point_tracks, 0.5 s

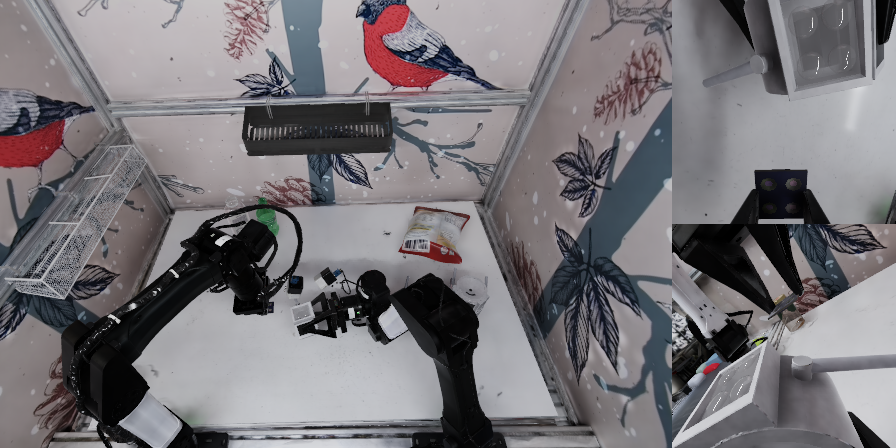R -72 234 817, -97 21 -14, -18 -21 96, 78. L -172 193 786, 16 62 77, 8 77 -63, 28. Camera 895, -3 -65 -76
0: (353.5, 307.5, 0.833)
1: (308.6, 329.9, 0.770)
2: (304.6, 310.6, 0.863)
10: (244.1, 281.4, 0.693)
11: (262.5, 315.6, 0.770)
12: (263.8, 296.9, 0.801)

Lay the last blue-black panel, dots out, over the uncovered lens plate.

0: (353.6, 307.6, 0.833)
1: (308.4, 328.7, 0.775)
2: (304.8, 311.7, 0.858)
10: (272.0, 274.1, 0.653)
11: (290.0, 309.8, 0.731)
12: (287.1, 293.0, 0.759)
